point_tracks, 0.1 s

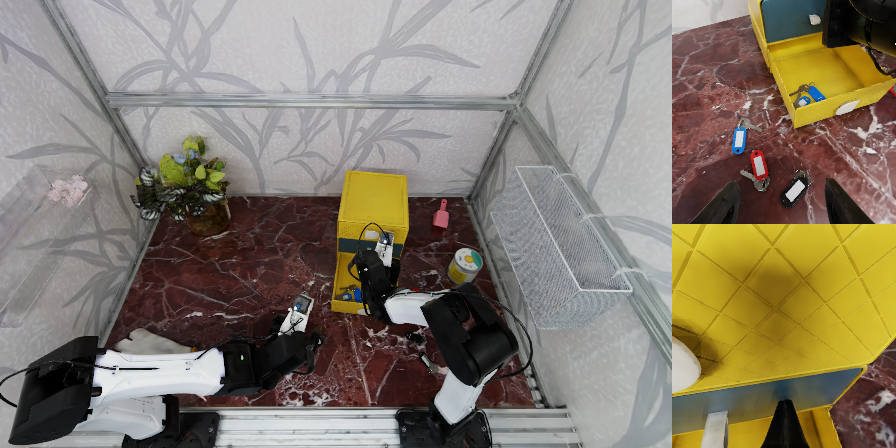R 137 85 941, 27 -46 85, 96 22 -18, 0. L -72 238 787, 33 -24 92, 91 33 -24, 64. Camera 898, 1 -63 -78
0: (377.3, 279.1, 0.840)
1: (380.7, 252.9, 0.943)
2: (387.6, 254.5, 0.939)
10: (281.7, 353.8, 0.677)
11: (321.5, 331.0, 0.777)
12: (290.2, 316.7, 0.797)

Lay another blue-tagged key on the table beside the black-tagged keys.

0: (377.3, 279.1, 0.840)
1: (380.7, 252.9, 0.943)
2: (387.6, 254.6, 0.939)
10: (281.9, 357.4, 0.682)
11: (320.0, 330.5, 0.783)
12: (287.9, 318.2, 0.800)
